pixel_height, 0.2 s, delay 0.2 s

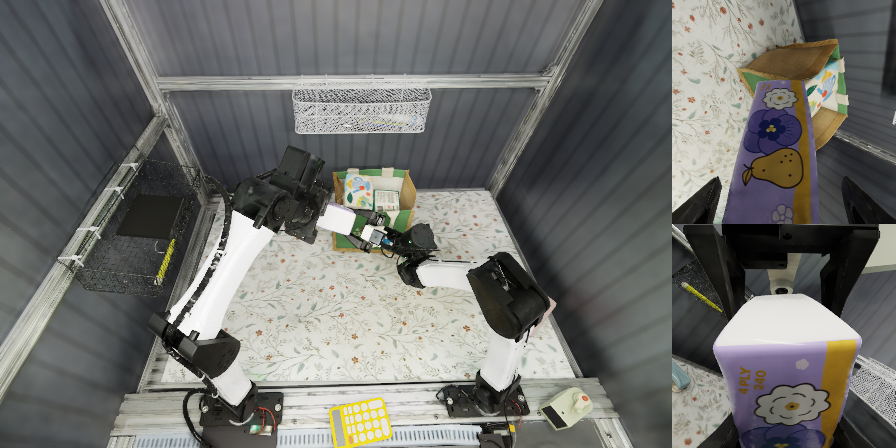R 15 576 485, -91 -33 24, 41 -64 65, 48. L -43 522 466, 28 76 59, 35 -65 67, 85. Camera 881, -1 77 63, 100 1 0

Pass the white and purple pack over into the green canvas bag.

R344220305500500500458 L320212344504498498499
